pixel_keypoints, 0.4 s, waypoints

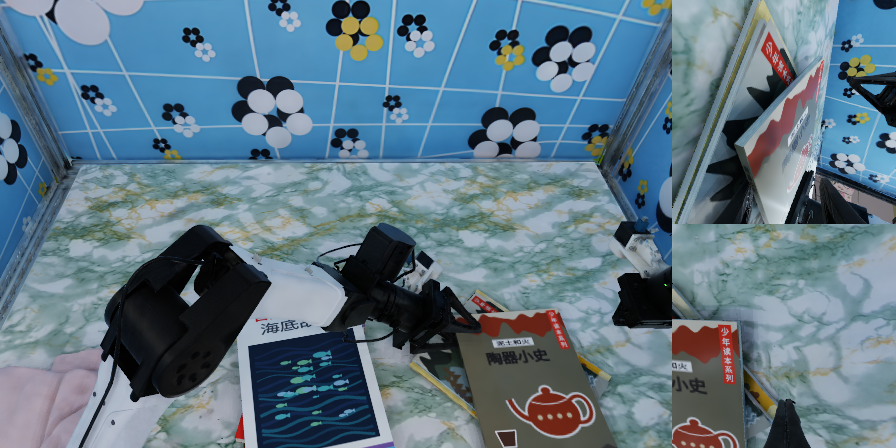R 413 136 747, -17 49 86, 98 2 19, 0. L 186 162 763, 88 39 27, 46 -59 -66, 49. Camera 716, 0 -68 -73

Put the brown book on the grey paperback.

R844593500777640500789640500 L550616507633639510603674512
